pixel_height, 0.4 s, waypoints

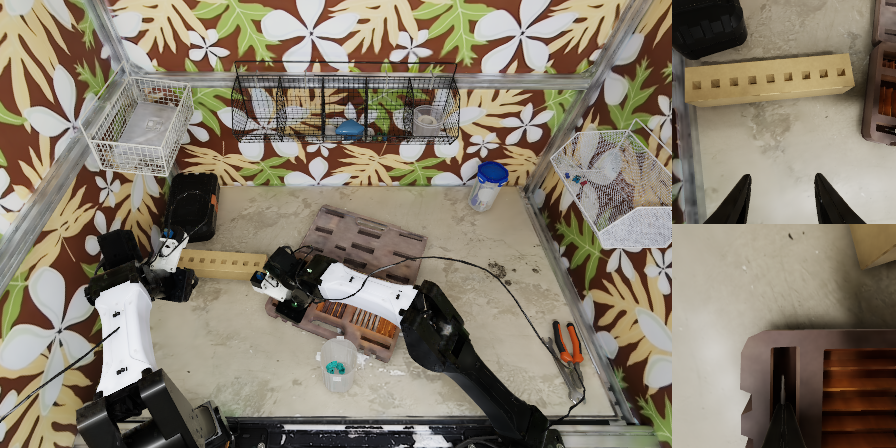R -121 858 414, -34 93 14, 37 0 93, 2. L -338 714 415, 11 82 56, 98 -1 -18, 44. Camera 885, 0 78 63, 100 0 0

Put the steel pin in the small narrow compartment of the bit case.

R294302082500500500526 L184280170500500500501
